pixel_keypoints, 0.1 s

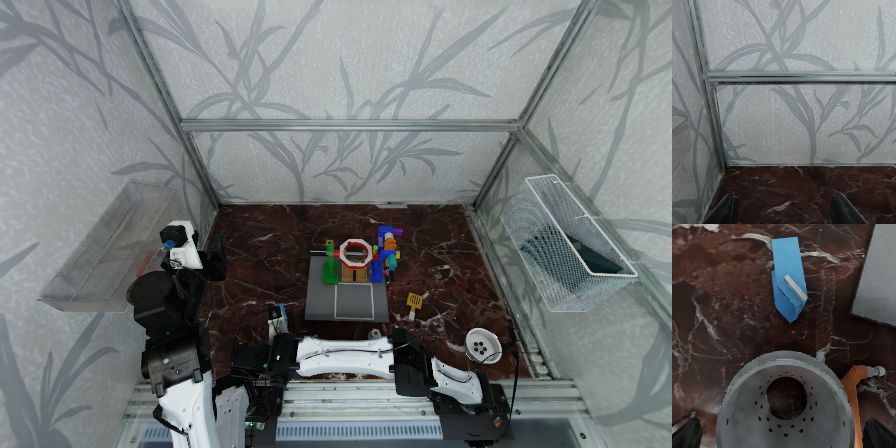R -144 336 761, -14 17 97, 96 -20 18, 93. L -274 27 586, -1 -77 64, 100 -1 1, 50. Camera 894, 0 -64 -77

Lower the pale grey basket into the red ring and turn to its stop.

R446701526428691522470674522 L354596500390518500355519500
